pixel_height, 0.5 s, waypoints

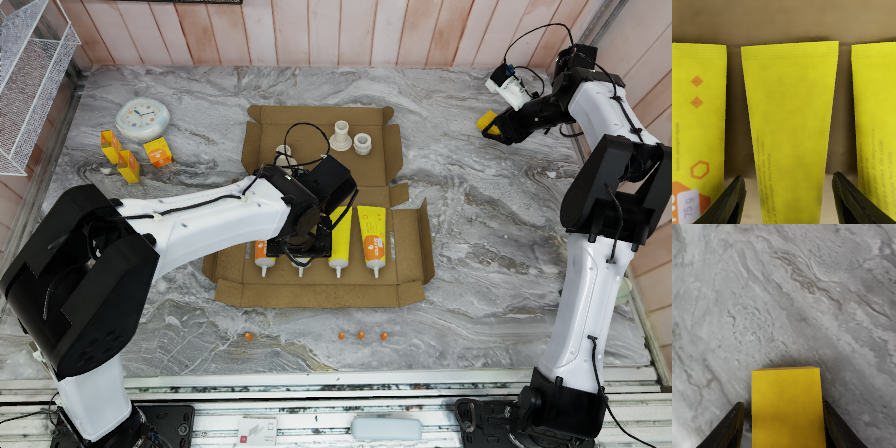R 370 686 596, -38 82 42, 75 0 66, 54. L -42 678 301, 0 98 21, 100 0 0, 62. Camera 702, 3 89 45, 100 -3 0

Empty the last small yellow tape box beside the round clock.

R496125017501496500499 L301245024500500500501
